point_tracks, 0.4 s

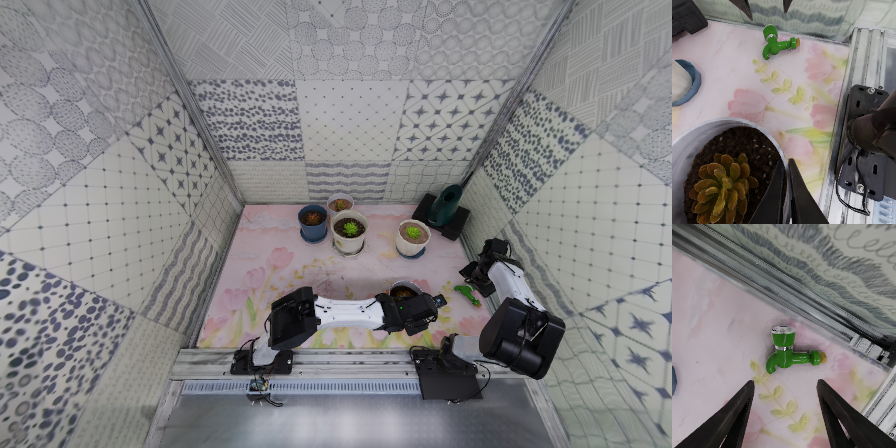R 520 222 825, 29 46 84, 49 68 -54, 63. L 277 304 739, 60 28 75, 32 77 -54, 7. Camera 887, 0 -62 -78
0: (483.6, 274.8, 0.724)
1: (465.8, 274.4, 0.847)
2: (484.3, 292.8, 0.802)
10: (405.5, 315.8, 0.649)
11: (420.6, 318.6, 0.732)
12: (416.3, 310.5, 0.746)

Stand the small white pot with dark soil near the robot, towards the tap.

0: (483.7, 274.9, 0.724)
1: (465.7, 274.4, 0.847)
2: (484.4, 292.9, 0.802)
10: (405.3, 316.4, 0.650)
11: (423.0, 323.6, 0.725)
12: (414.1, 306.9, 0.756)
